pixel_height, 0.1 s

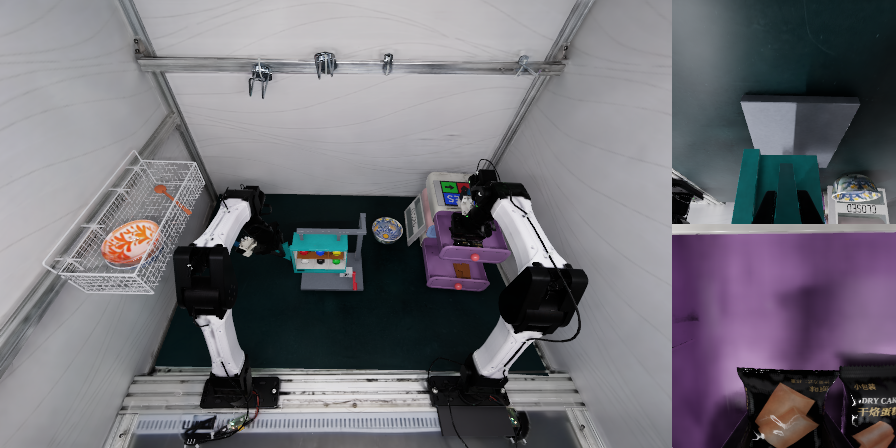R 392 660 511, 3 97 25, 99 0 -10, 37. L -164 721 487, 42 91 -2, 0 2 100, 10. Camera 865, 1 76 64, 100 -1 0

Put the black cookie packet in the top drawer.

R460234211506499500499 L282252144500500500490
